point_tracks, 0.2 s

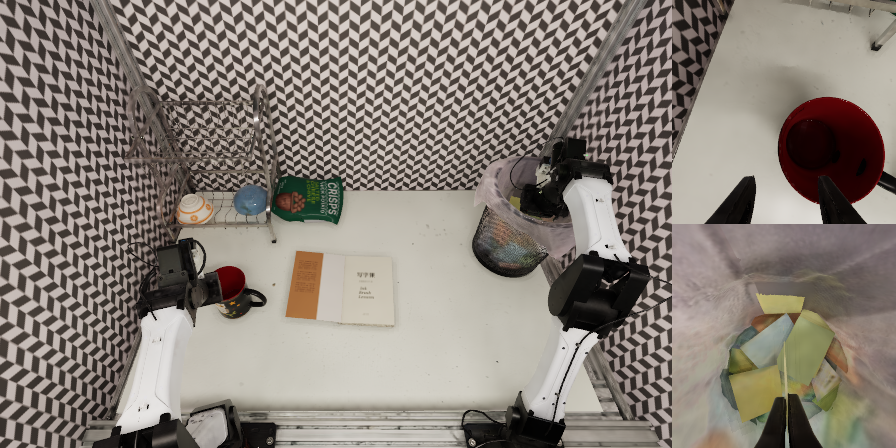R 507 -36 909, 12 24 96, 96 20 -17, 0. L -307 149 816, -15 7 99, 97 -20 16, 42. Camera 877, -1 -63 -77
0: (553.4, 195.5, 0.794)
1: (527.3, 209.5, 0.911)
2: (535.7, 211.0, 0.907)
10: (190.8, 294.4, 0.697)
11: (217.4, 284.8, 0.821)
12: (190.2, 290.9, 0.811)

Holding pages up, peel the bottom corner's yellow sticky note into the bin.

0: (554.0, 195.2, 0.791)
1: (527.8, 208.8, 0.909)
2: (536.0, 210.3, 0.905)
10: (189.4, 292.2, 0.694)
11: (216.2, 280.3, 0.817)
12: (188.7, 286.5, 0.807)
